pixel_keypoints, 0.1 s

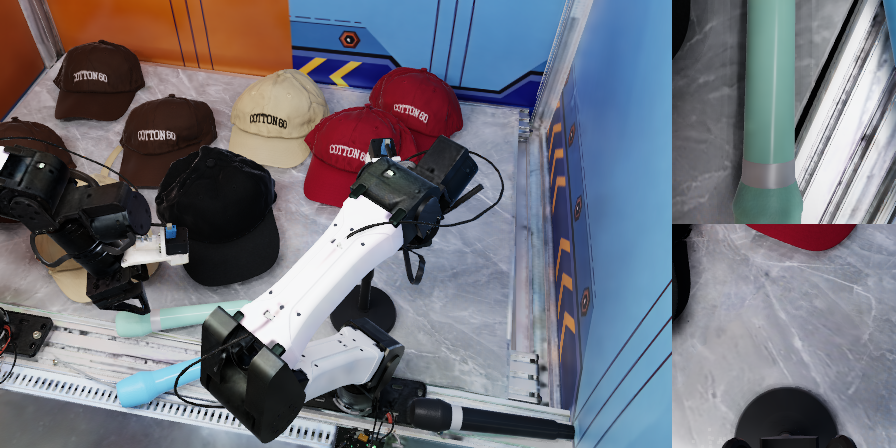R 58 7 891, -17 6 98, 98 -9 17, 40. L -293 101 933, 29 58 76, 22 73 -64, 60. Camera 881, 0 -66 -75

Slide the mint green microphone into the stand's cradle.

R561509507526524507552522503 L254525506297628503300561506
